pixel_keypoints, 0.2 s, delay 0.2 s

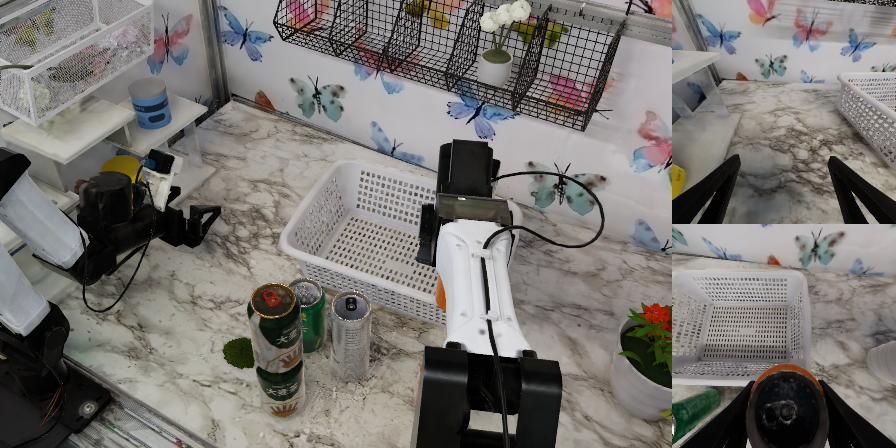R 178 41 864, 24 17 95, 92 26 -28, 65. L -244 -38 1095, 56 -35 75, 82 36 -44, 93. Camera 823, 0 -73 -69

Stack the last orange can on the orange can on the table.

R627576397597567410654583421 L305503500384484500336450500
